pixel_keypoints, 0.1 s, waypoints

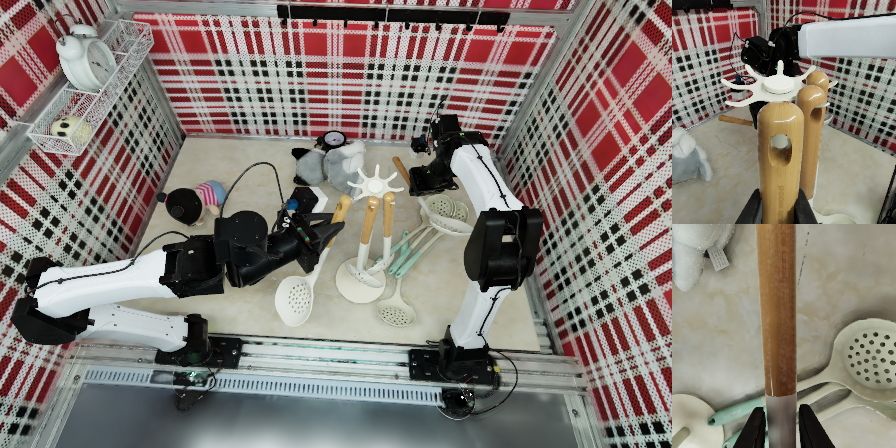R 216 -88 930, -21 29 93, 95 -15 27, 19. L -3 -2 622, 80 -38 46, 58 68 -45, 20. Camera 885, 1 -56 -83

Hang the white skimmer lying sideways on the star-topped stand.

R602422500577451502584450497 L446536507506499513500488499
